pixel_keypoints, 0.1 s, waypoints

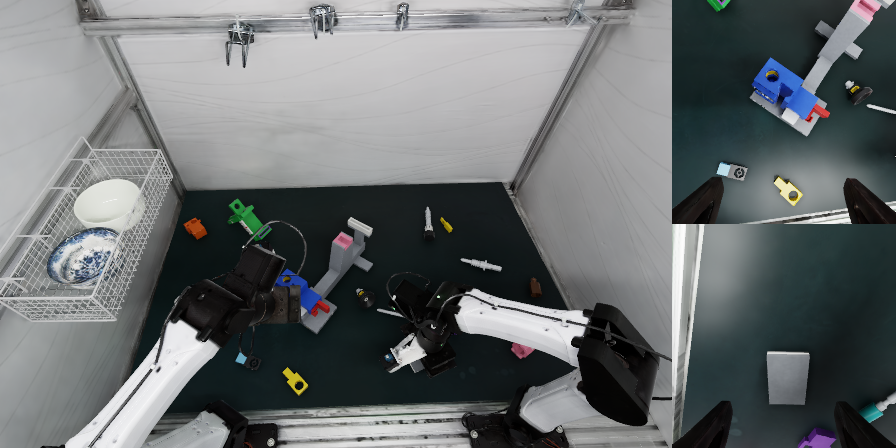R 202 304 813, 1 66 75, -40 -69 60, 74. L -126 160 719, 12 15 98, 99 -4 -12, 89. Camera 875, -1 -64 -77

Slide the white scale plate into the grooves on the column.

R595666513596728510573668513 L418624500465616500413617500
